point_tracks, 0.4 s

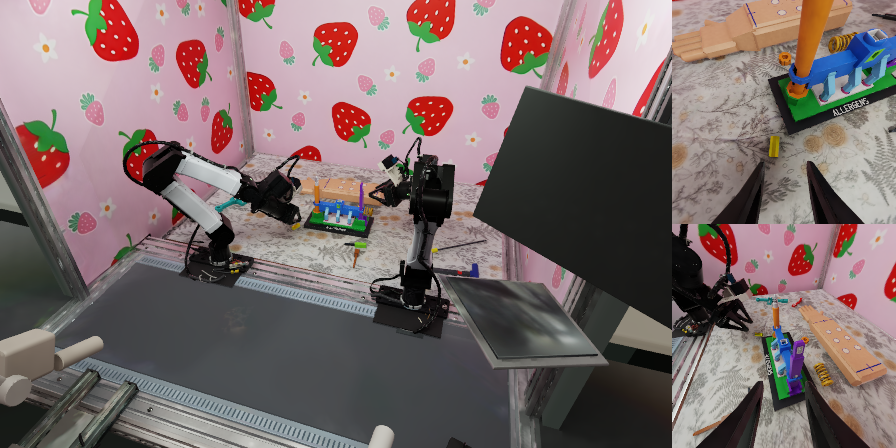R 130 -104 1346, -80 -1 61, 54 -48 69, 45. L -145 -25 1425, 42 25 87, 81 34 -49, 43. Camera 872, 0 -82 -58
0: (410.3, 190.4, 1.274)
1: (371.7, 196.1, 1.324)
2: (381.1, 187.5, 1.369)
10: (273.8, 206.4, 1.320)
11: (300.4, 219.6, 1.410)
12: (286.4, 213.5, 1.440)

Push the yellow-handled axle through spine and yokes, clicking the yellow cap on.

0: (410.3, 190.5, 1.274)
1: (371.7, 196.2, 1.324)
2: (381.2, 187.5, 1.369)
10: (270.2, 210.5, 1.336)
11: (297.9, 224.1, 1.420)
12: (284.8, 217.3, 1.454)
